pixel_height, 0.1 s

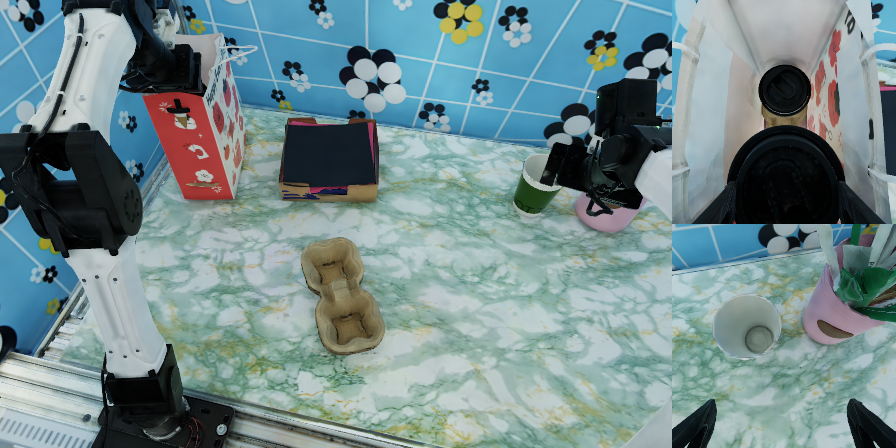R 407 544 498, 27 80 54, 91 -2 -42, 94. L -282 471 663, 0 84 54, 100 -1 1, 68. Camera 728, -1 80 60, 100 1 0

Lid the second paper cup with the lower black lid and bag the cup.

R583182184500500500501 L178086259500500501497
